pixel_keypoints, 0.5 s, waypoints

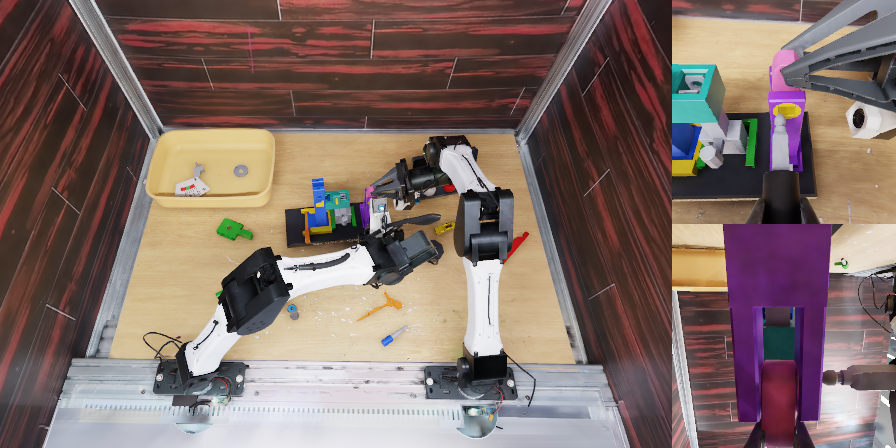R 97 -85 998, -97 22 13, 13 86 -50, 15. L 93 6 973, -10 -50 86, 99 -11 5, 19. Camera 981, -1 -49 -87

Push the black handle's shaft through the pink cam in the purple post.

R587432500539444496540453504 L549545501544502500536504501
